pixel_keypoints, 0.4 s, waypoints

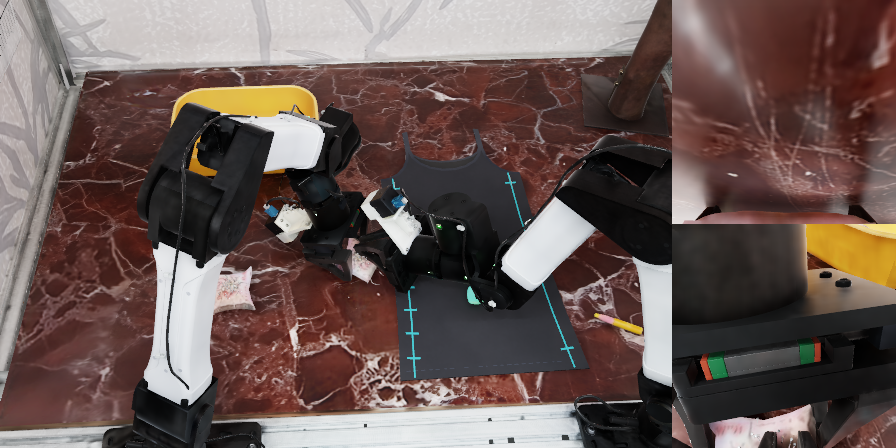R 44 33 1044, -79 -11 61, 51 -68 53, 12. L 24 48 1058, 35 67 66, 35 -74 57, 63. Camera 883, 0 -61 -79

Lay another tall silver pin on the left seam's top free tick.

R599550501526539504532526498 L487466500522525494508572506
